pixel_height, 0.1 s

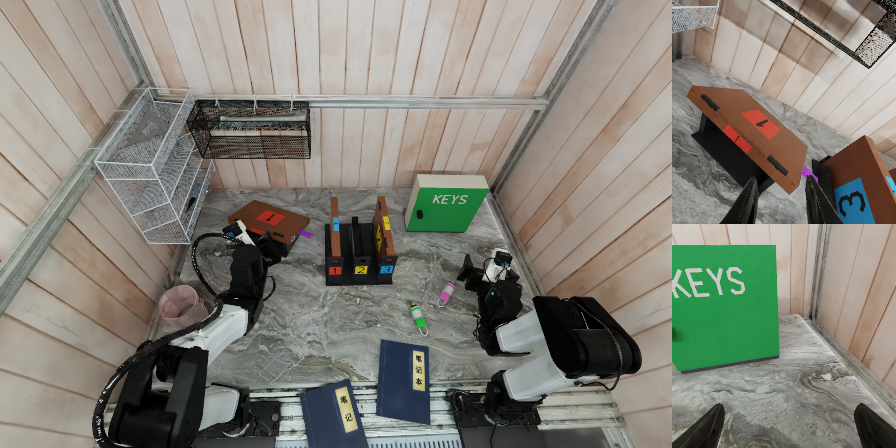R 433 754 467, 25 14 96, 97 0 -25, 93. L -188 688 496, -4 24 97, 86 -48 16, 33. Camera 878, 1 78 62, 100 -1 0

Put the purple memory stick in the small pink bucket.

R485262125 L269235186497489482499
